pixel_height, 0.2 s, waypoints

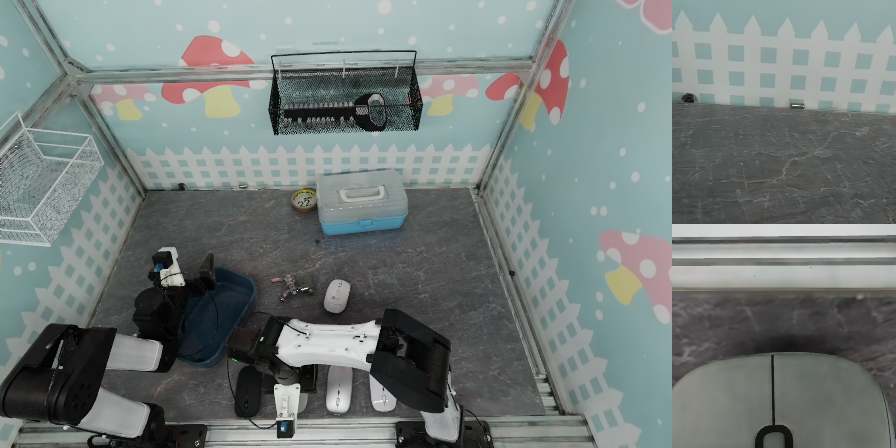R -97 844 223, 5 100 -2, -100 5 0, 62. L -366 746 489, 3 5 100, 100 -7 -2, 93. Camera 888, -1 78 63, 100 1 0

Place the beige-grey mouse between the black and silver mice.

R295386016502496504494 L190260143
